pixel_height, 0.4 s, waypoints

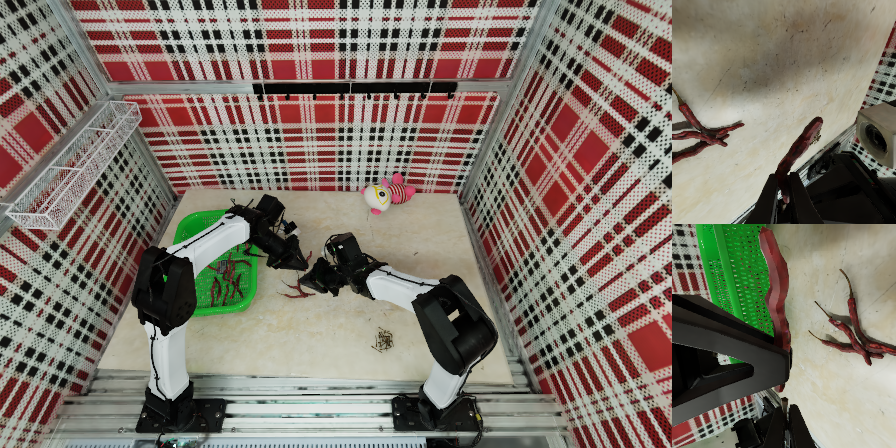R -91 759 431, -82 54 16, 53 84 -11, 2. L -97 756 479, 66 74 -12, 75 -66 4, 7. Camera 878, 0 77 64, 100 0 0

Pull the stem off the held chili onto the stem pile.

R341297122498489483498 L274255142505500519497
